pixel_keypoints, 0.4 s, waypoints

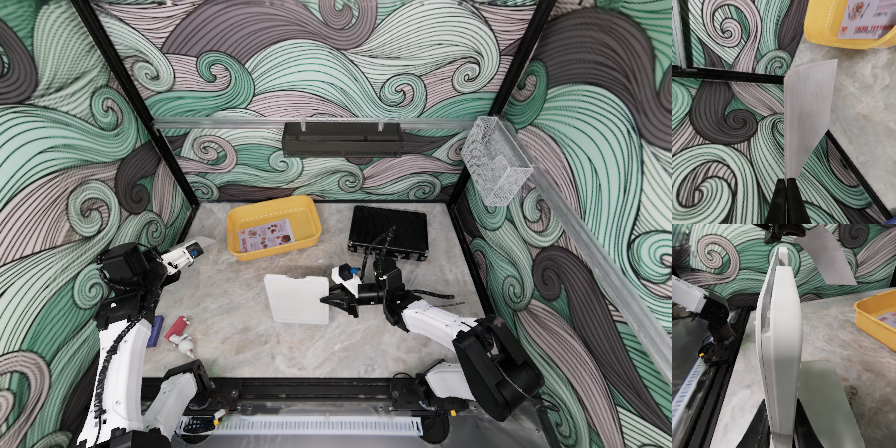R -30 199 749, -98 11 16, 5 -66 75, 14. L -457 79 740, -26 -35 90, 33 84 42, 0. Camera 888, 0 -64 -76

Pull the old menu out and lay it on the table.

R527627532484644523484635511 L335573664346537630345533633
